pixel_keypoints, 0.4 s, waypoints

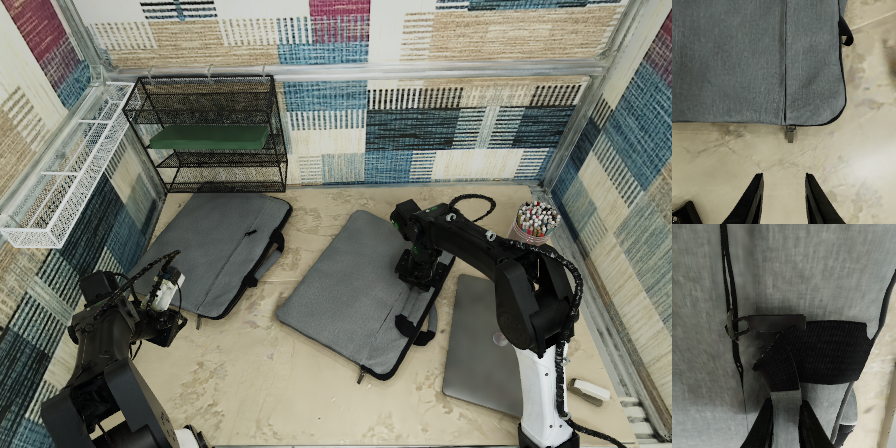R 189 150 951, 4 63 78, 88 35 -32, 17. L -342 204 866, 21 15 97, 94 25 -24, 32. Camera 876, -3 -64 -77

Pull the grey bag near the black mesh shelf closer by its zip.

R590518537581560531587567534 L303650500352649499330636501
